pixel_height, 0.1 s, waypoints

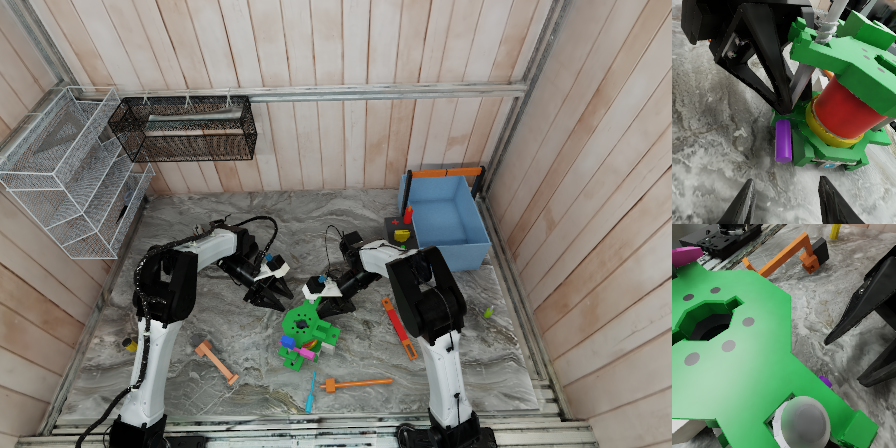R -77 843 406, -77 52 -37, -43 0 90, 31. L -156 854 441, 79 40 -45, -35 -30 -89, 45. Camera 903, -2 78 63, 100 3 0

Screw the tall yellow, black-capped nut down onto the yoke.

R317309065500500500501 L275298054500500500501
